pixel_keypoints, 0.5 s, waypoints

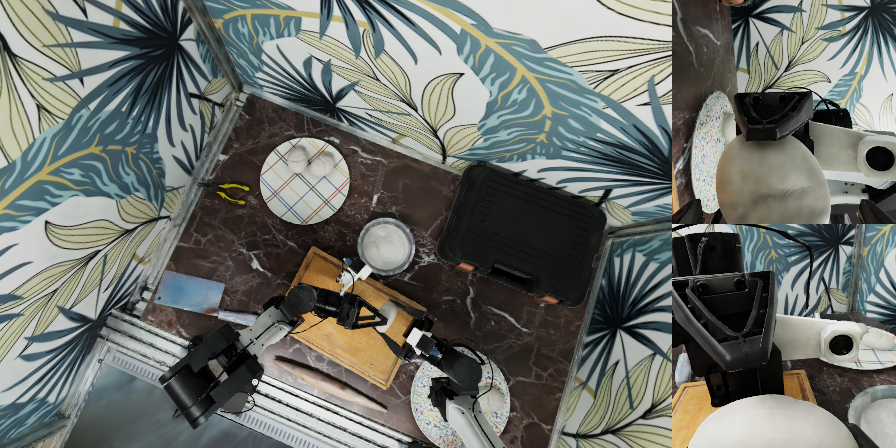R 112 207 739, -82 -56 10, 57 -81 13, 65. L 95 207 732, 96 26 -4, -1 -14 -99, 86. Camera 909, 0 -15 -99

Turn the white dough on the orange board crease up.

R595685500540658501559617499 L496616505551642502544633510
